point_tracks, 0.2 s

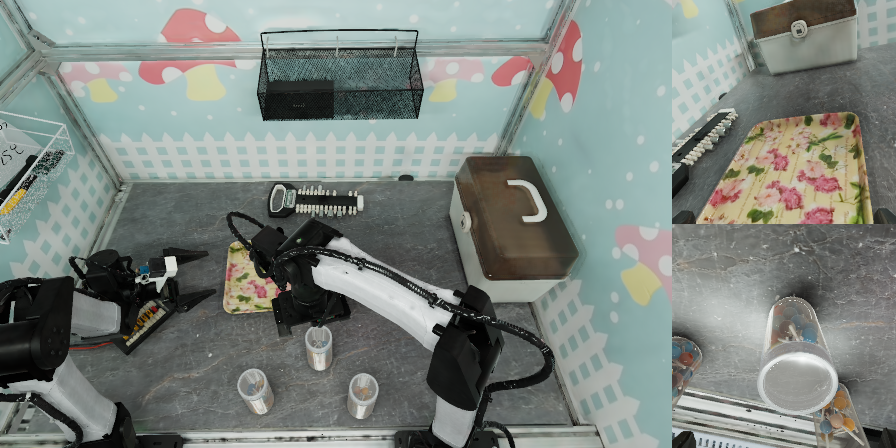R -44 189 729, -1 63 77, 96 -21 18, 83. L -283 106 837, 94 -22 26, 31 88 -36, 84. Camera 864, 1 -63 -78
0: (309.5, 292.6, 0.636)
1: (285.5, 331.4, 0.719)
2: (338.7, 317.1, 0.738)
10: (146.1, 288.0, 0.806)
11: (209.8, 295.9, 0.818)
12: (200.9, 251.5, 0.856)

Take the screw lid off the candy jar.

0: (313.4, 297.3, 0.645)
1: (289.2, 334.7, 0.728)
2: (341.1, 320.8, 0.747)
10: (146.0, 288.0, 0.806)
11: (209.8, 295.8, 0.818)
12: (200.8, 251.5, 0.856)
